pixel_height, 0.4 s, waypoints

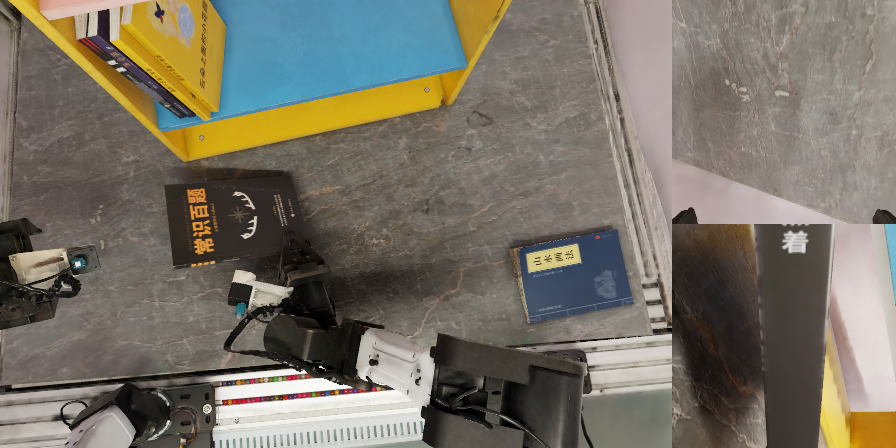R -76 691 101, -32 28 90, 22 -90 36, 12. L -414 601 55, -7 96 29, 20 30 -93, 86. Camera 756, 0 98 18, 100 0 0

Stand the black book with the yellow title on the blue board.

R281234125502509538488 L038268157499500499499
